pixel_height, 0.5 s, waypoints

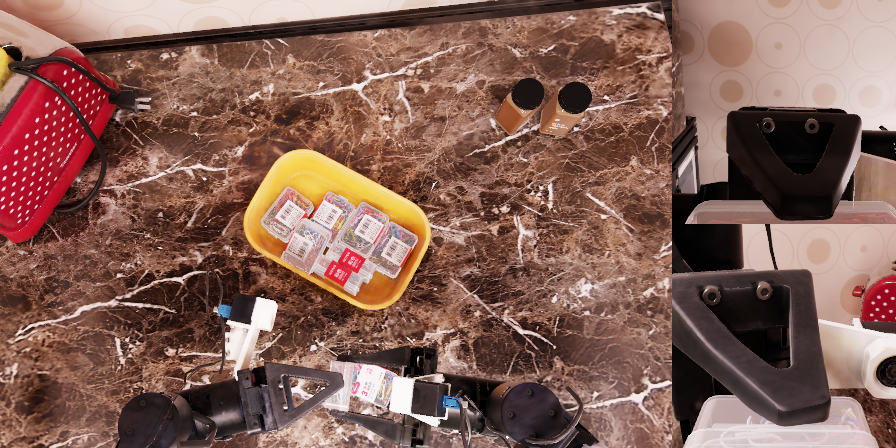R 7 726 -16, -99 -2 14, 14 1 99, 49. L -11 728 -12, 97 1 23, 0 -100 3, 68. Camera 951, -1 98 22, 100 1 0

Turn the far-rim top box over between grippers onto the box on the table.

R347387224500500500489 L330383223500500500516
